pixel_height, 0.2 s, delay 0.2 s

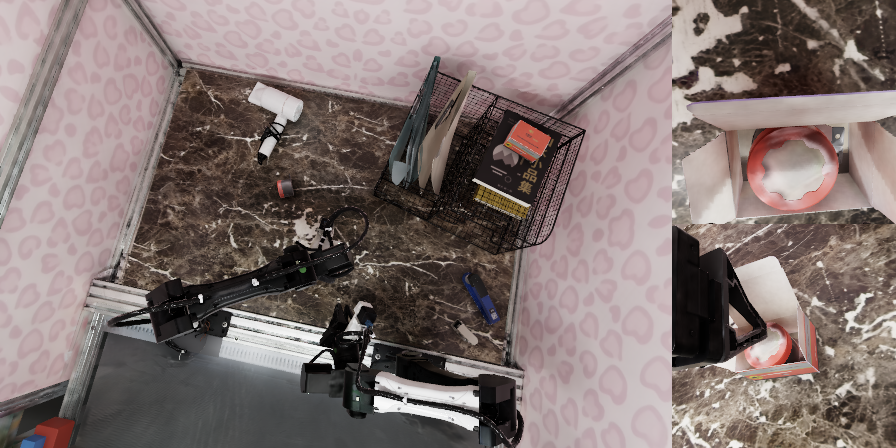R 13 915 -51, -7 60 80, 88 41 -23, 21. L -40 974 71, 14 98 17, 96 -8 -28, 55. Camera 1068, 0 98 18, 100 0 0

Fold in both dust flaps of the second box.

R342310153500500500499 L320259101495501486499
